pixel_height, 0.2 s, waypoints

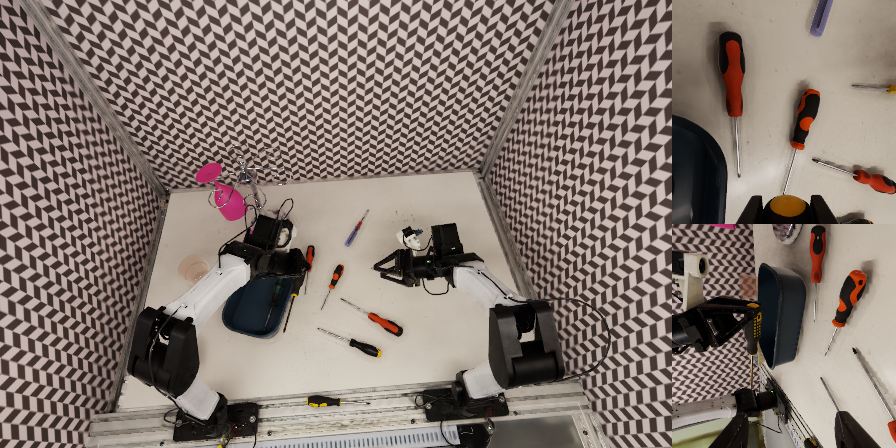R 96 843 406, -92 38 10, 38 92 2, 48. L -118 869 433, 48 83 28, 88 -46 -12, 27. Camera 993, -2 84 55, 100 3 0

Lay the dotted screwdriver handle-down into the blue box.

R382271150500500500501 L287271117502507529473
